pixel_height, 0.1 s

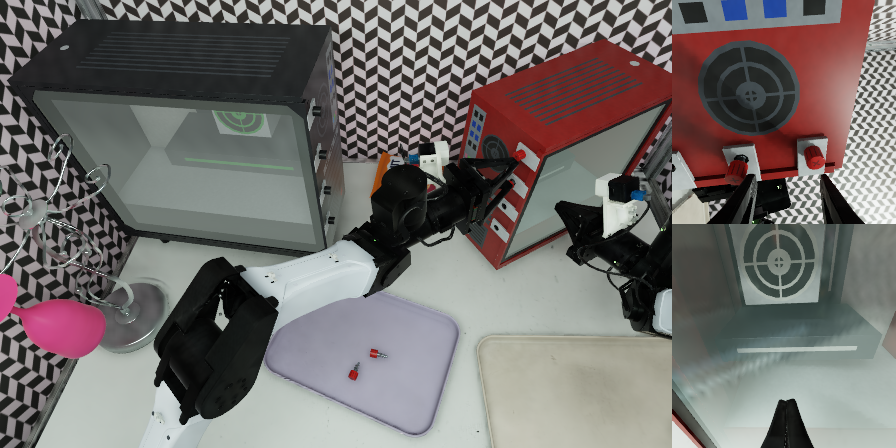R 344 573 471, -46 11 88, 89 2 46, 0. L 215 460 443, 90 -10 42, -7 -99 -8, 47. Camera 725, -6 78 62, 100 8 0

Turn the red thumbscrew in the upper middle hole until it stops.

R563208152500500500500 L499187233441500482490
